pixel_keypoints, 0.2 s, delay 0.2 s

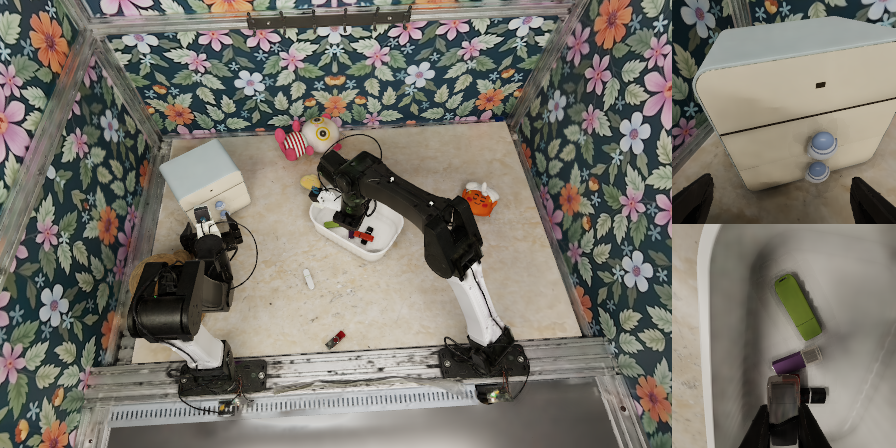R 38 -2 1048, -3 45 89, 43 -80 42, 17. L -330 -5 1029, -34 -68 65, 94 -26 22, 92. Camera 994, -1 -49 -87

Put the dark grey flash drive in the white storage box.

R518462536510498538514489530 L381548500
